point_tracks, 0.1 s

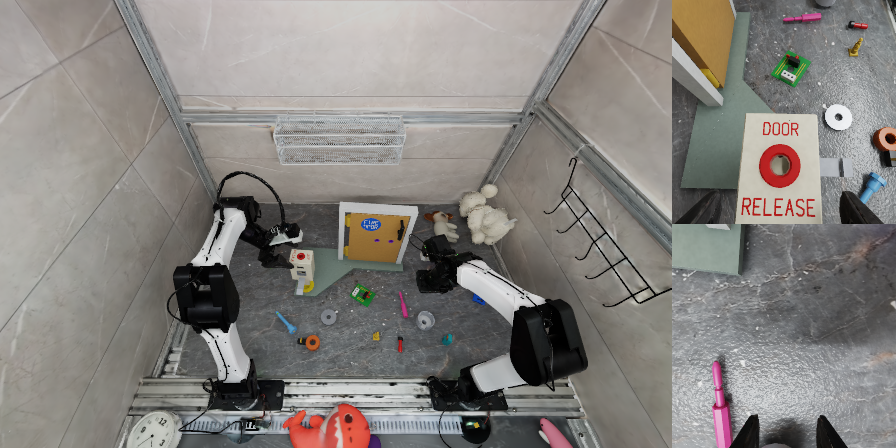R 297 206 898, -3 42 91, 100 -2 5, 36. L -136 95 828, 70 50 51, -7 77 -64, 71. Camera 901, 0 -64 -77
0: (439.2, 277.3, 0.790)
1: (417.2, 286.5, 0.897)
2: (433.8, 285.9, 0.900)
10: (258.2, 236.4, 0.767)
11: (288.7, 267.9, 0.799)
12: (294.0, 243.0, 0.857)

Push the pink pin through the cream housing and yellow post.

0: (433.1, 283.6, 0.772)
1: (413.2, 297.8, 0.871)
2: (430.1, 297.5, 0.872)
10: (258.2, 236.4, 0.767)
11: (288.7, 267.8, 0.800)
12: (294.0, 243.1, 0.857)
